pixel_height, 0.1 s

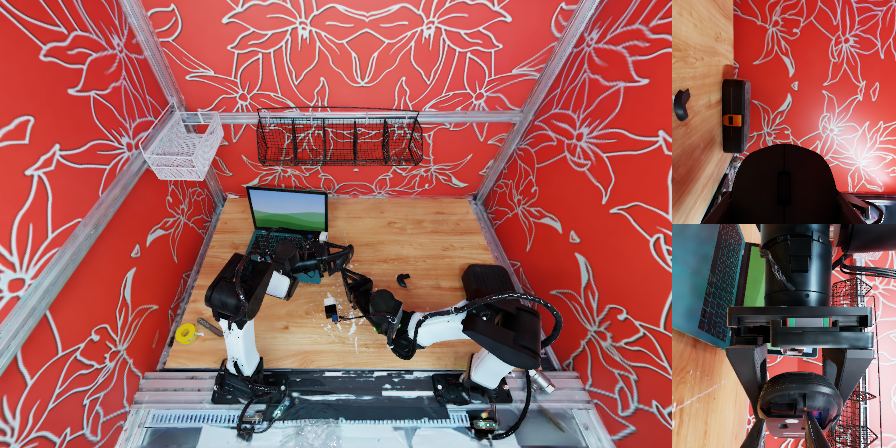R 26 710 406, -54 8 84, -6 -100 6, 22. L 26 705 468, 98 -3 18, -5 -100 7, 58. Camera 870, 0 76 65, 100 0 0

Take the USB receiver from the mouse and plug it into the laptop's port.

R345274158501501499499 L345256165500500500459
